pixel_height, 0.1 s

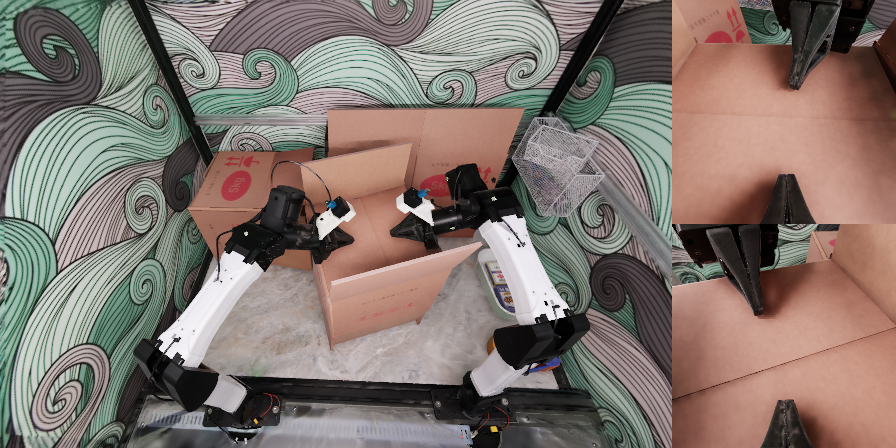R 130 549 424, -88 48 8, 9 -1 100, 0. L 17 549 403, 84 47 25, 29 1 -96, 0. Camera 911, -2 77 64, 100 2 0

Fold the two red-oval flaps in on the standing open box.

R395233363499500501500 L349241364500501499500
